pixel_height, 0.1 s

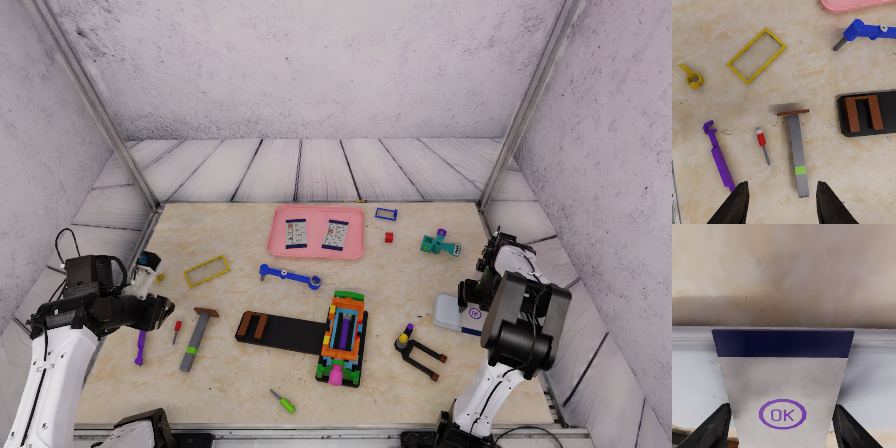R 364 842 439, -1 100 -3, 97 0 -25, 68. L -391 699 380, 15 83 54, 97 0 -26, 44. Camera 892, 0 75 66, 100 0 0

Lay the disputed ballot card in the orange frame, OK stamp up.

R476304091501501498497 L160306193500500500499
